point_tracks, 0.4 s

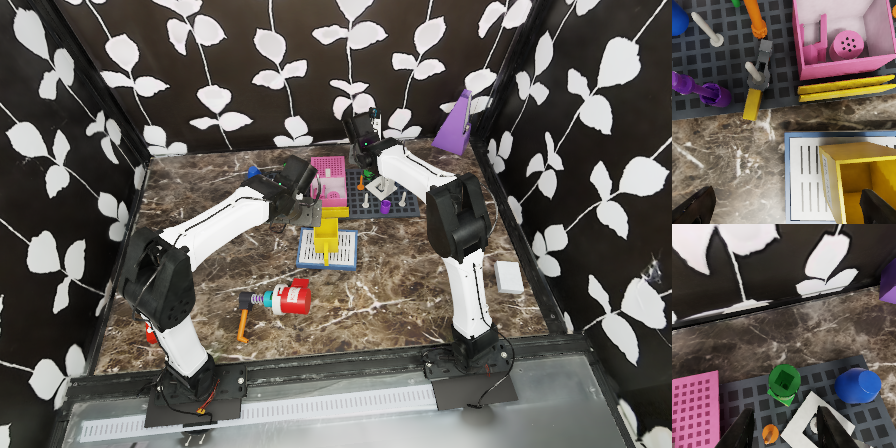R 99 -209 1001, 14 -29 95, 98 15 -10, 39. L -101 -25 900, 5 9 100, 100 7 -5, 89. Camera 880, -1 -55 -84
0: (368.4, 154.8, 0.887)
1: (360.4, 149.3, 1.004)
2: (381.1, 151.9, 0.998)
10: (288.1, 208.0, 0.781)
11: (317.8, 215.6, 0.897)
12: (275.7, 212.8, 0.903)

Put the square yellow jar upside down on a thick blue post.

0: (368.5, 154.8, 0.887)
1: (360.5, 149.3, 1.004)
2: (381.1, 151.9, 0.998)
10: (306.5, 221.7, 0.770)
11: (332.5, 222.6, 0.889)
12: (289.3, 222.7, 0.890)
